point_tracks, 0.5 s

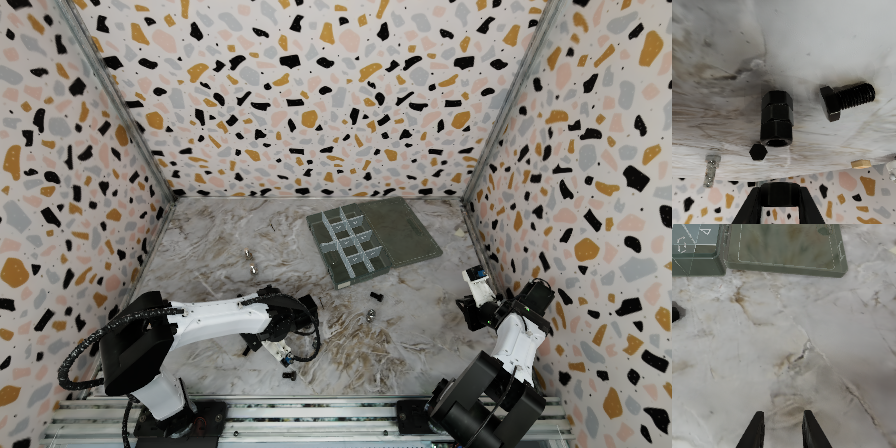R 338 205 829, -25 -7 97, 94 -26 23, 25. L -213 268 828, -45 25 86, -67 54 -51, 23. Camera 883, 1 -65 -76
0: (497.6, 317.4, 0.713)
1: (456.4, 304.0, 0.824)
2: (470.6, 298.7, 0.834)
10: (267.3, 327.0, 0.725)
11: (248.9, 331.3, 0.817)
12: (261.9, 319.9, 0.838)

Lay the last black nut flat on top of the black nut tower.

0: (497.6, 317.5, 0.713)
1: (456.4, 304.0, 0.824)
2: (470.7, 298.7, 0.834)
10: (267.8, 329.5, 0.730)
11: (253.8, 330.5, 0.829)
12: (259.8, 325.1, 0.839)
